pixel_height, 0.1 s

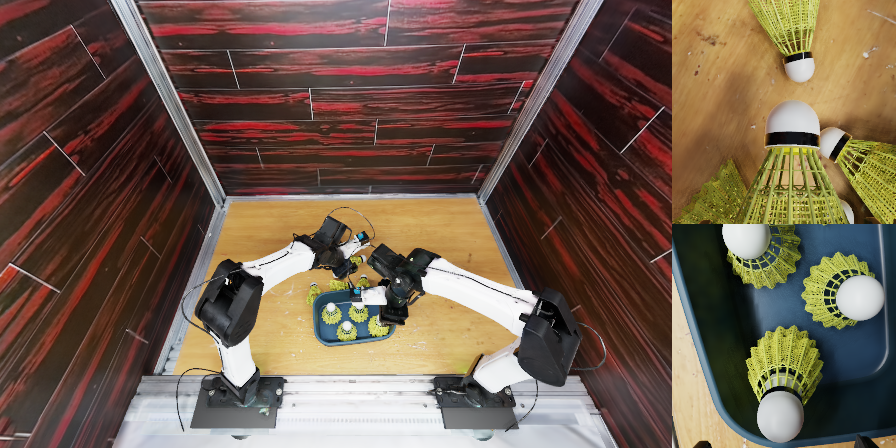R 120 754 297, -20 98 -5, 6 6 100, 63. L 27 773 470, 46 83 32, 47 8 -88, 62. Camera 884, -2 77 63, 100 2 0

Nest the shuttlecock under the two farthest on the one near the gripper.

R388298169488541522501 L350247189530505457495
